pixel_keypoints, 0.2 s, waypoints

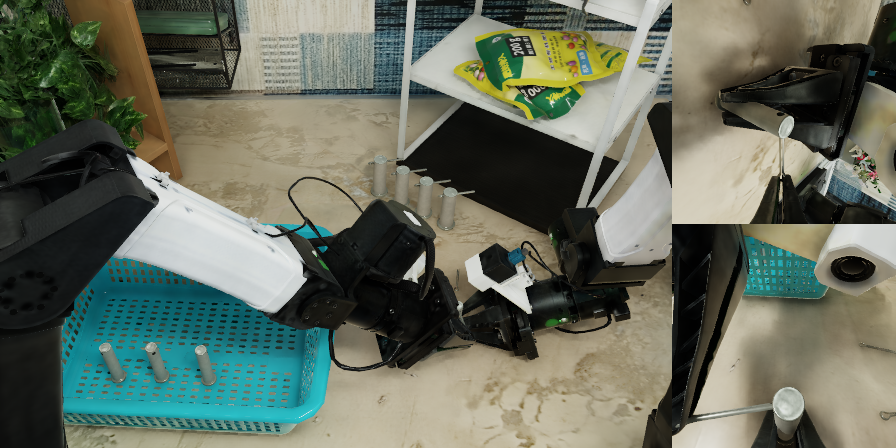R 146 126 835, -93 27 24, -3 -72 70, 13. L 144 128 768, 76 35 55, 63 -62 -47, 5. Camera 713, -2 -69 -72

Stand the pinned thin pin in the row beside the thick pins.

R716618499620664507617643496 L550620507629650514616665511
